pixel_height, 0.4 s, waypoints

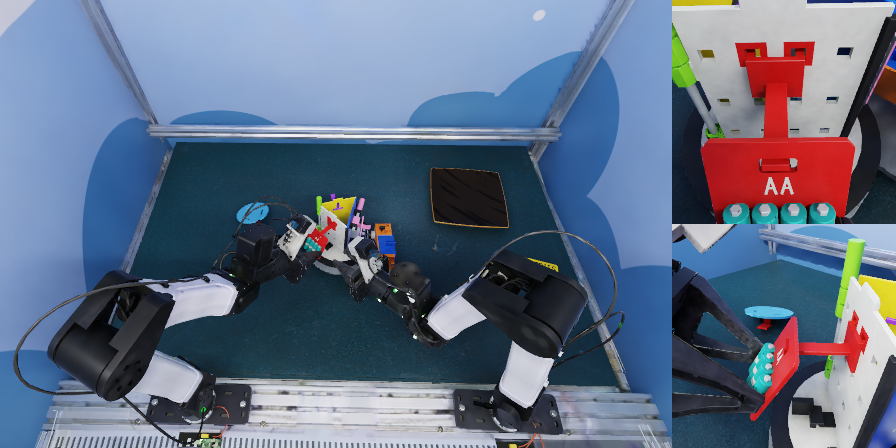R 14 732 409, -71 17 68, 69 0 73, 30. L -62 747 445, 61 49 62, 71 2 -71, 42. Camera 847, 0 82 57, 100 0 0

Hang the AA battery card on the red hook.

R343259115500500500501 L311247096508499492489
